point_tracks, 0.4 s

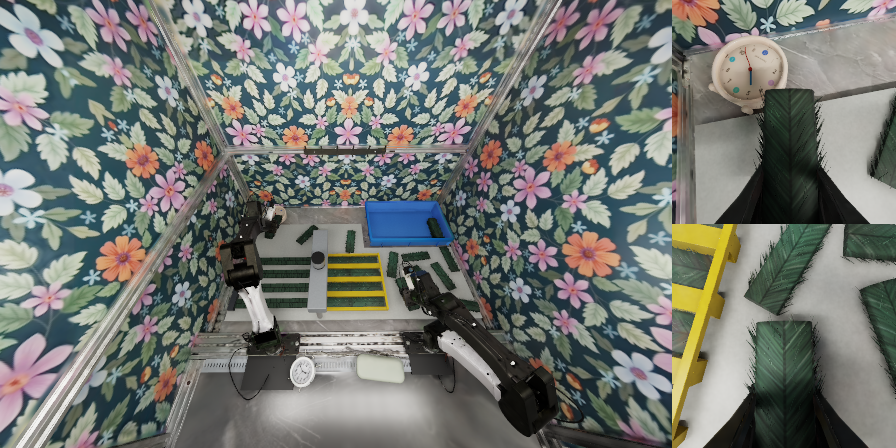R 307 294 845, -11 16 98, 97 -20 14, 38. L -327 9 1014, 10 4 99, 98 15 -10, 38. Camera 898, 0 -63 -77
0: (421.4, 297.4, 0.727)
1: (400.4, 293.2, 0.841)
2: (412.7, 289.9, 0.849)
10: (262.5, 225.0, 0.895)
11: (278.8, 226.5, 1.011)
12: (268.2, 224.9, 1.017)

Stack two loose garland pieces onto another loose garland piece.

0: (428.7, 293.6, 0.717)
1: (407.0, 289.9, 0.830)
2: (416.2, 286.9, 0.838)
10: (265.4, 221.8, 0.897)
11: (282.1, 224.7, 1.009)
12: (274.6, 222.6, 1.019)
